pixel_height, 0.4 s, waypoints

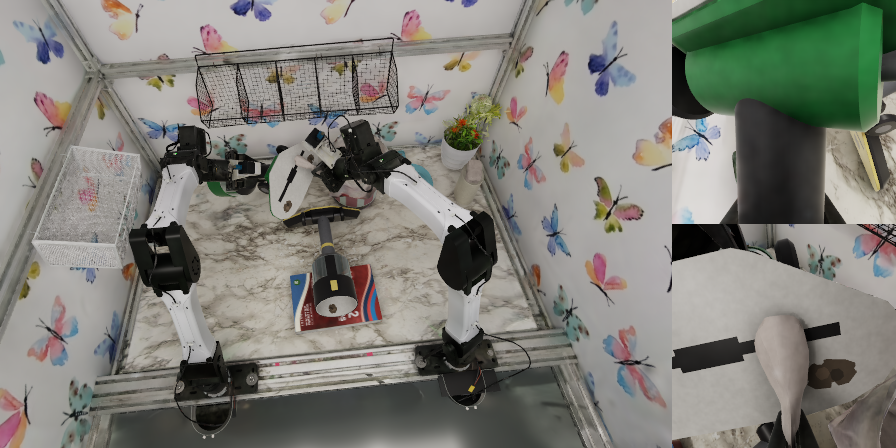R -64 702 620, -72 56 41, 49 -1 87, 6. L -220 728 643, 83 45 33, 0 59 -81, 36. Camera 970, -2 84 55, 100 2 0

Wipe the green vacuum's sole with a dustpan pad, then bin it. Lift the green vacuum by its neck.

R327175247502500500494 L260172245500501499464
